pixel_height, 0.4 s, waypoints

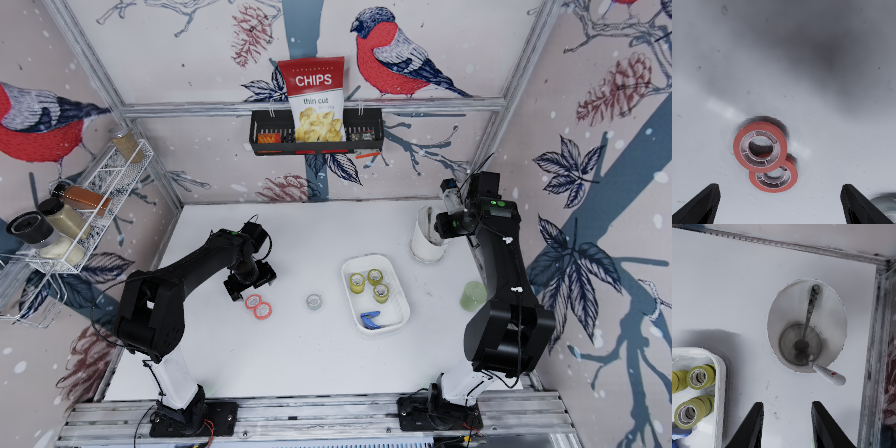R 294 647 532, -13 83 55, 98 0 22, 32. L -249 820 429, 1 100 1, 82 -1 57, 82. Camera 886, -1 77 64, 100 1 0

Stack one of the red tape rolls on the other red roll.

R443226239500500500499 L249294058498495501501
